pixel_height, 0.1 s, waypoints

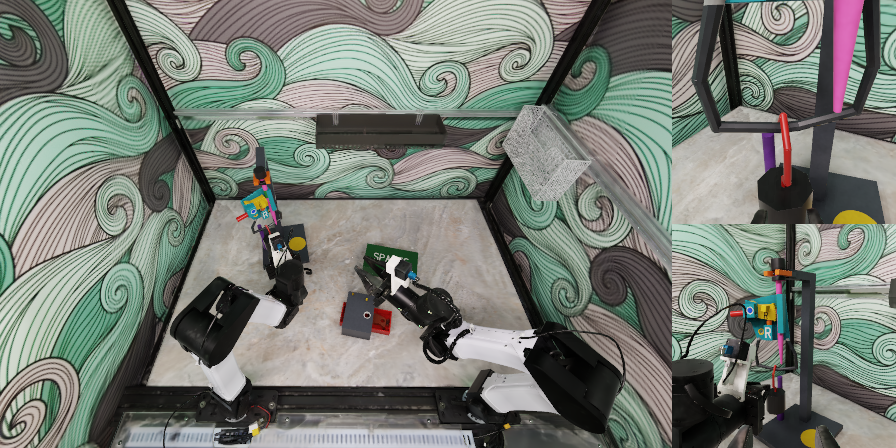R 63 605 379, -76 -25 60, 62 0 78, 33. L -188 717 518, -44 4 90, 90 0 44, 21. Camera 879, 0 77 64, 100 0 0

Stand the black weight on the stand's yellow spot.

R363265274500501500501 L275246162500500501501
